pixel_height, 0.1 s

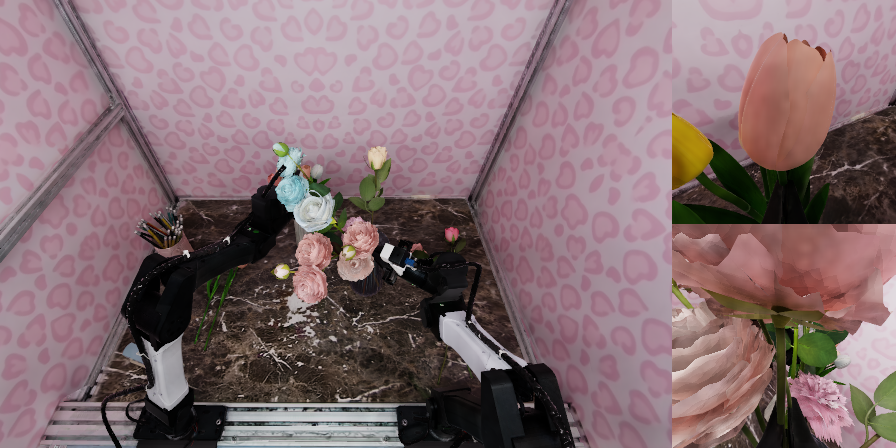R 64 588 425, -88 -12 46, 46 -46 76, 4. L -97 639 661, 40 20 89, 91 4 -42, 1. Camera 885, -1 76 65, 100 1 0

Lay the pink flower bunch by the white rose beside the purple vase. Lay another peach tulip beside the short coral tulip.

R366245326492502498496 L301184278502503496499
